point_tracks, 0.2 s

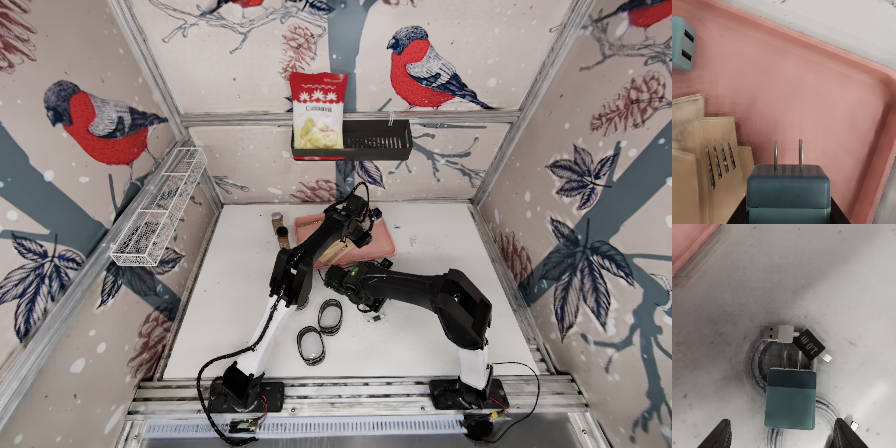R 123 221 878, 36 22 91, 76 50 -42, 56. L 107 57 1036, 43 32 85, 57 63 -53, 39. Camera 887, -1 -65 -76
0: (364.3, 293.1, 0.769)
1: (364.6, 285.6, 0.894)
2: (383.7, 299.8, 0.862)
10: (352.1, 229.5, 0.935)
11: (368.9, 244.1, 1.021)
12: (359.3, 234.0, 1.052)

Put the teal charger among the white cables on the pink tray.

0: (365.2, 293.9, 0.769)
1: (366.7, 286.2, 0.893)
2: (386.2, 300.3, 0.859)
10: (352.5, 229.6, 0.935)
11: (369.3, 244.6, 1.019)
12: (360.9, 235.2, 1.049)
